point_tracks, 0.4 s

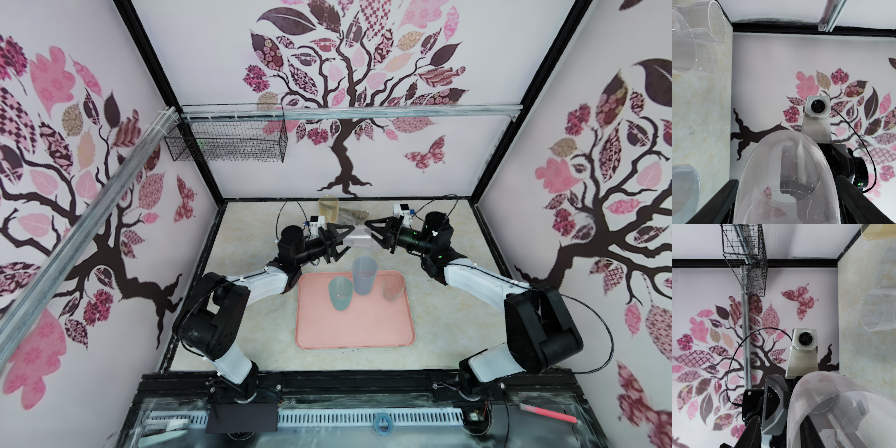R 97 8 787, -91 -29 31, 6 65 76, 25. L 40 37 817, 91 -31 29, 1 -68 -74, 62. Camera 896, -1 -64 -77
0: (411.1, 239.5, 0.750)
1: (370.0, 221.7, 0.770)
2: (369.4, 231.7, 0.804)
10: (311.9, 250.0, 0.782)
11: (350.0, 227.3, 0.787)
12: (348.8, 245.1, 0.847)

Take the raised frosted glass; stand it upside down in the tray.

0: (432.9, 236.8, 0.753)
1: (390.0, 223.2, 0.785)
2: (390.8, 233.1, 0.819)
10: (314.1, 250.0, 0.730)
11: (354.6, 232.1, 0.769)
12: (346.3, 250.1, 0.819)
